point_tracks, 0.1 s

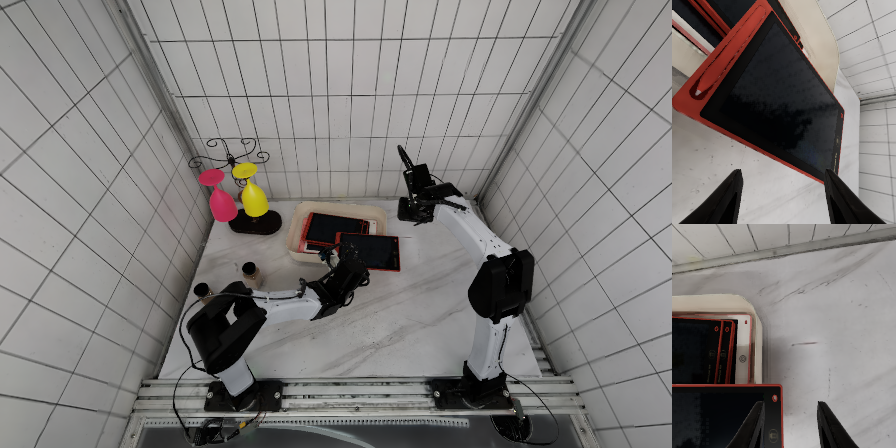R 240 -31 914, 2 14 99, 99 12 -4, 37. L 63 143 883, 34 -24 91, 64 -65 -41, 57. Camera 892, -1 -63 -77
0: (419.4, 207.3, 0.795)
1: (400.7, 213.5, 0.915)
2: (418.1, 215.6, 0.912)
10: (343.7, 285.8, 0.774)
11: (364.1, 262.0, 0.868)
12: (347.7, 276.1, 0.899)

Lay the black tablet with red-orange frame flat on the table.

0: (419.8, 208.1, 0.794)
1: (400.8, 214.6, 0.913)
2: (418.2, 216.3, 0.911)
10: (349.7, 292.7, 0.769)
11: (364.1, 259.6, 0.852)
12: (353.5, 275.3, 0.890)
